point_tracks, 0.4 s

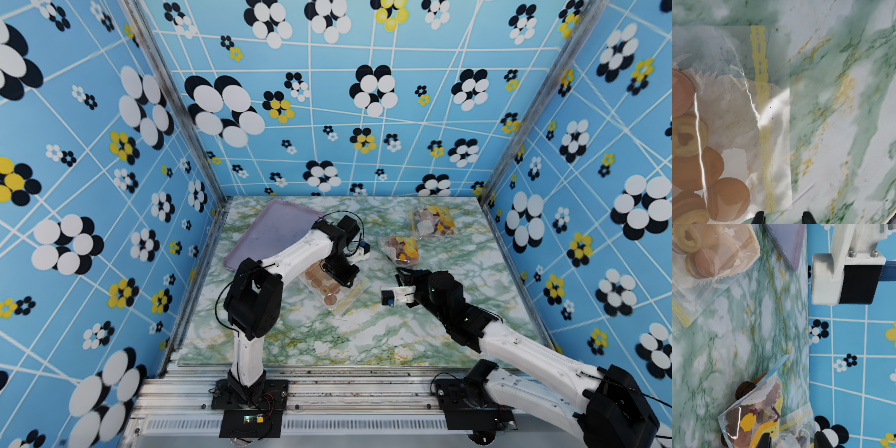R 188 145 808, -44 -37 82, -1 -91 -41, 22. L 37 185 862, 29 68 68, 65 38 -66, 19. Camera 886, -1 -63 -77
0: (429.2, 297.3, 0.709)
1: (399.4, 279.2, 0.817)
2: (400.6, 267.3, 0.799)
10: (336.7, 260.4, 0.781)
11: (351.9, 286.2, 0.849)
12: (343.5, 279.8, 0.875)

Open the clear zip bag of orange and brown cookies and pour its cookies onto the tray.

0: (429.2, 297.3, 0.709)
1: (399.4, 279.1, 0.816)
2: (400.6, 267.5, 0.800)
10: (344.0, 274.7, 0.748)
11: (356.0, 290.8, 0.841)
12: (347.0, 282.4, 0.860)
